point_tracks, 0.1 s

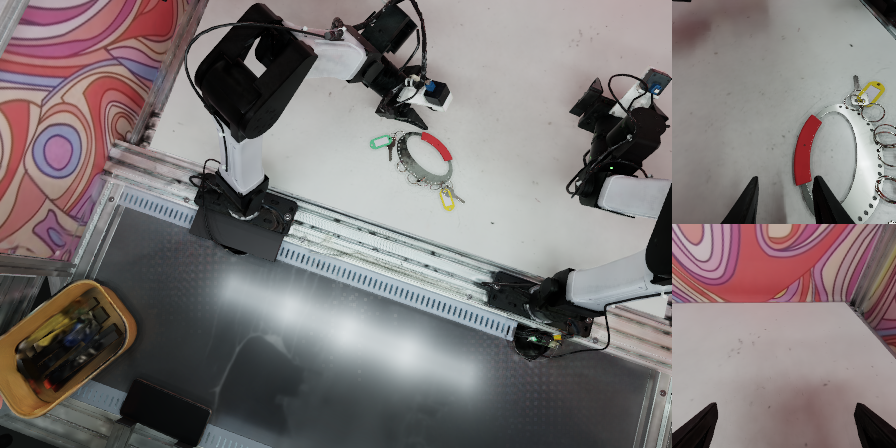R 539 -247 834, 42 -80 43, 90 42 -10, 96. L 177 -212 860, 74 42 53, -48 88 -3, 39. Camera 882, 0 -16 -99
0: (611.0, 139.0, 0.781)
1: (591.0, 82.0, 0.839)
2: (650.1, 105.9, 0.828)
10: (385.1, 79.1, 0.797)
11: (419.5, 128.8, 0.859)
12: (433.7, 102.8, 0.861)

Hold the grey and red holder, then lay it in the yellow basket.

10: (395.8, 85.4, 0.800)
11: (423.7, 141.4, 0.855)
12: (442.3, 118.8, 0.858)
